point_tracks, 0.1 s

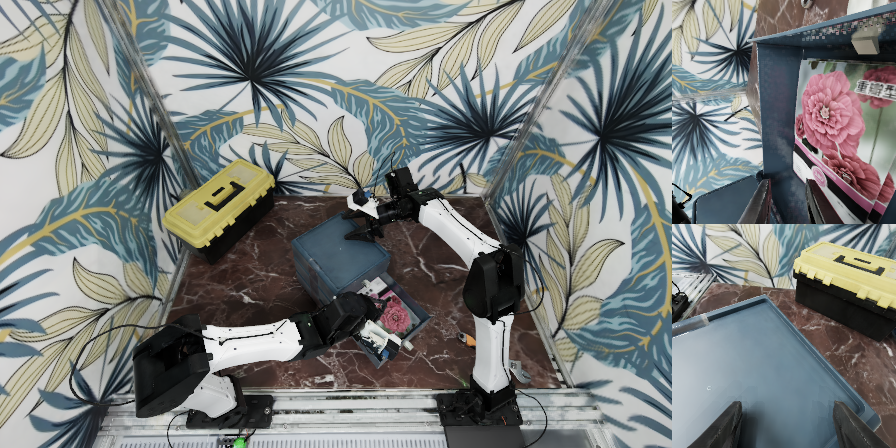R 33 7 841, -90 31 30, -8 -80 59, 68. L 111 213 776, 69 -8 72, -38 80 46, 23. Camera 894, 1 -63 -78
0: (389.4, 212.7, 0.806)
1: (349.6, 239.8, 0.815)
2: (346.3, 214.1, 0.867)
10: (348.5, 322.5, 0.690)
11: (376.0, 313.4, 0.785)
12: (383.5, 301.9, 0.766)

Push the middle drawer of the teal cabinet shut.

0: (387.9, 215.8, 0.815)
1: (349.1, 243.4, 0.826)
2: (346.3, 218.5, 0.881)
10: (355.3, 317.3, 0.690)
11: (375.5, 316.5, 0.794)
12: (388.1, 301.9, 0.774)
